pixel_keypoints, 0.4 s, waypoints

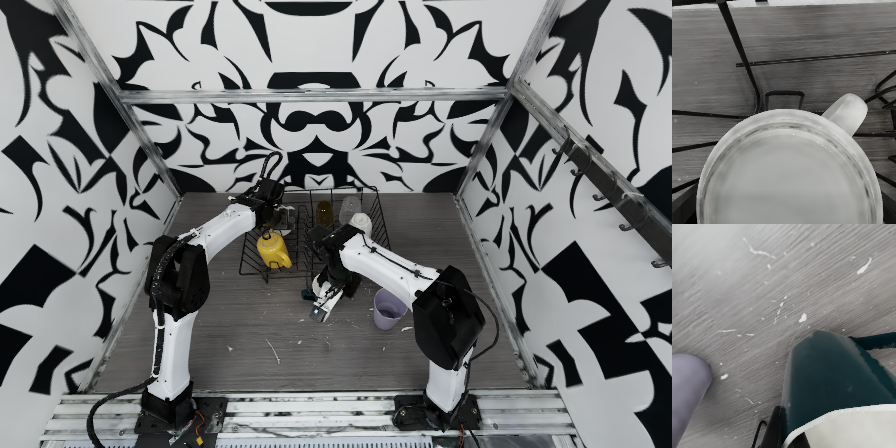R 10 193 749, 1 63 78, -87 -39 32, 6. L -205 -9 931, -2 10 99, 100 3 2, 95. Camera 802, 1 -62 -78

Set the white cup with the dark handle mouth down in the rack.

R506570462507609461501605459 L431478466458486471421484472
